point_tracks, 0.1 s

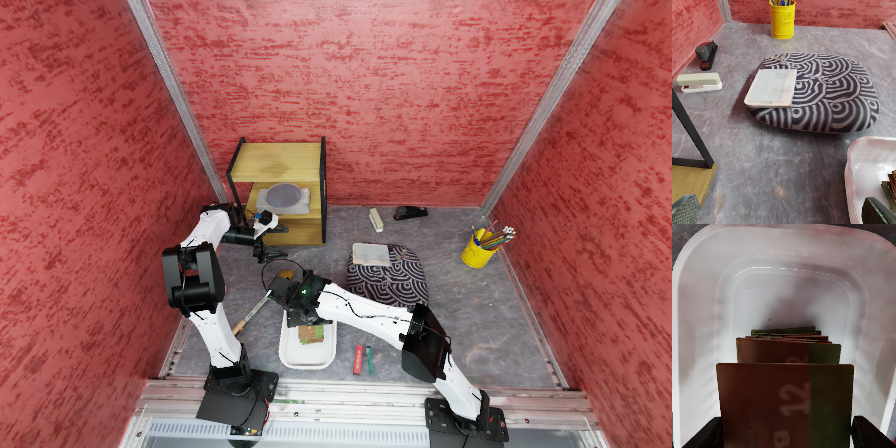R -75 268 787, -5 45 89, 99 -6 9, 66. L -162 56 847, 93 16 33, 9 76 -64, 87. Camera 883, -1 -65 -76
0: (308.6, 309.4, 0.680)
1: (295.4, 317.7, 0.784)
2: (325.2, 314.9, 0.791)
10: (244.3, 236.0, 0.807)
11: (283.7, 256.1, 0.812)
12: (284.7, 228.6, 0.881)

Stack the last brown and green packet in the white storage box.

0: (307.4, 311.6, 0.690)
1: (297.5, 317.6, 0.798)
2: (323.4, 315.9, 0.801)
10: (244.3, 236.1, 0.808)
11: (283.7, 256.1, 0.812)
12: (284.7, 228.5, 0.881)
